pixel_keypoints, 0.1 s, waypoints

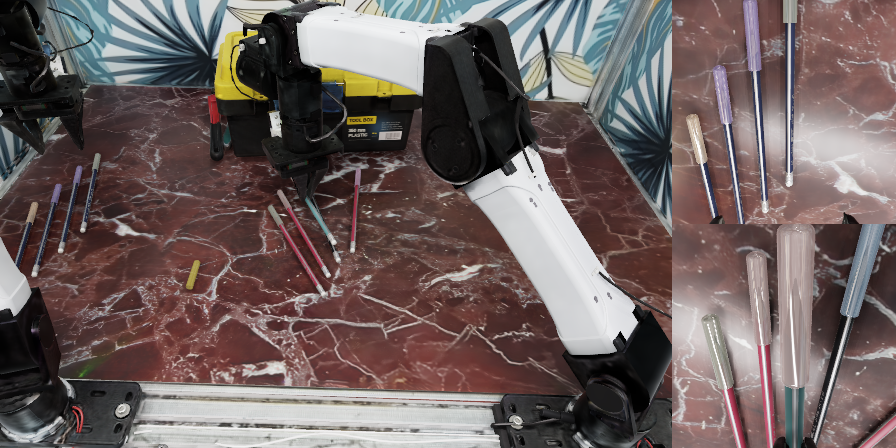R -47 -49 718, -1 73 68, 91 -28 31, 6. L -410 -121 695, -2 72 70, 97 -14 18, 49. Camera 534, 3 -71 -70

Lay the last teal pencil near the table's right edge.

R546360490533464494546461490 L190265500252376501198384499
